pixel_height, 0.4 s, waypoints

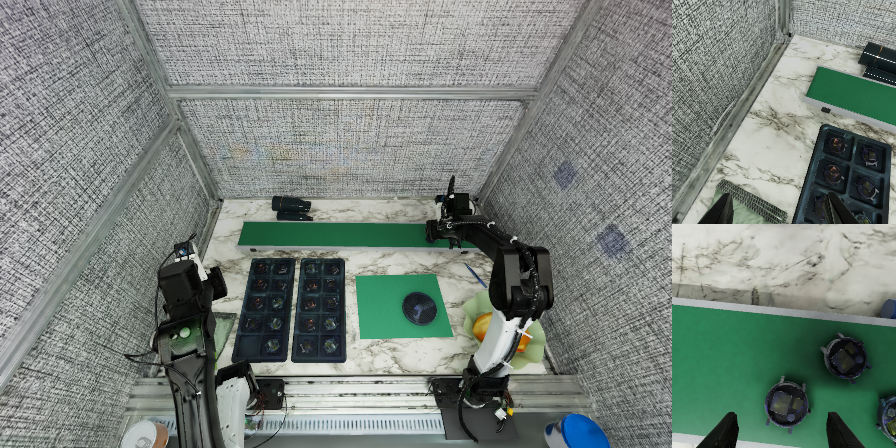R 363 790 632, -6 81 58, 100 0 9, 52. L -326 618 348, -32 54 78, 92 0 38, 52. Camera 885, 0 77 64, 100 -1 0

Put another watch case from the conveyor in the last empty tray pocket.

R434234071498503499501 L204275267500500500501
